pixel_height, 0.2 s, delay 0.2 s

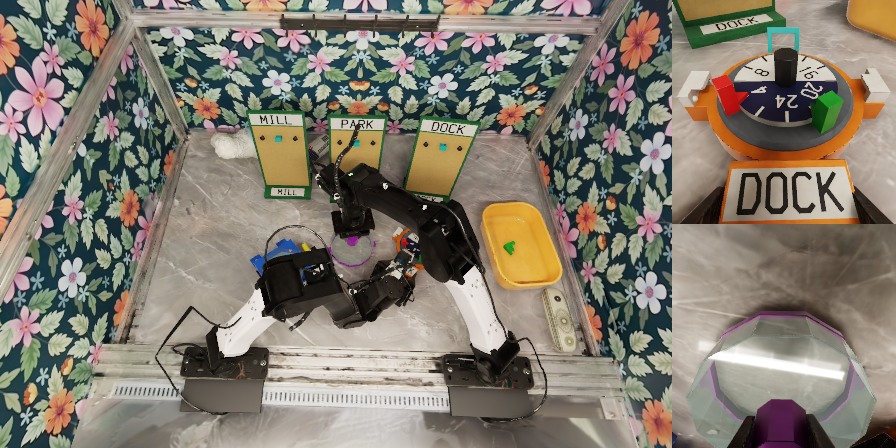R 39 930 512, 0 100 0, 99 0 16, 30. L 175 973 432, 56 40 73, 79 1 -61, 66. Camera 990, 0 86 51, 100 0 0

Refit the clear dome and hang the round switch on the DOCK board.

R353228106499500499470 L403270017500500500459
